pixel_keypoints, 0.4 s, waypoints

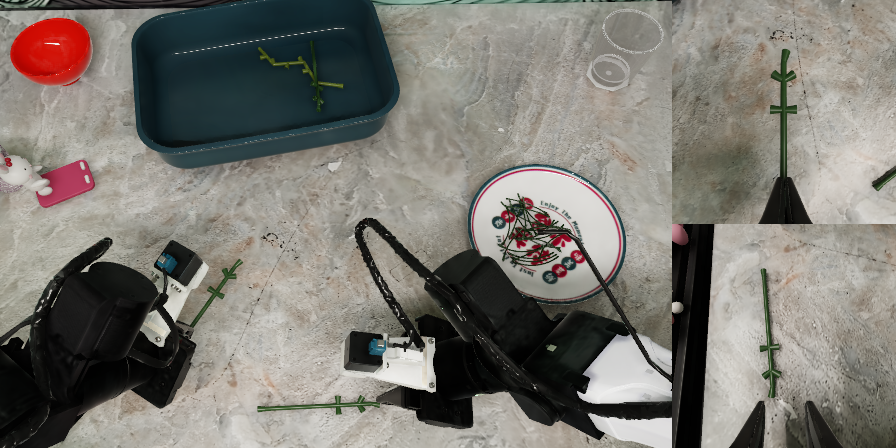R 57 174 657, -61 34 72, 5 -88 46, 30. L -168 121 662, 29 -5 96, 86 45 -24, 4. Camera 716, -1 -45 -89

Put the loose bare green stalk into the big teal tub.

R623726493533794481533716485 L277708500354671501341658499
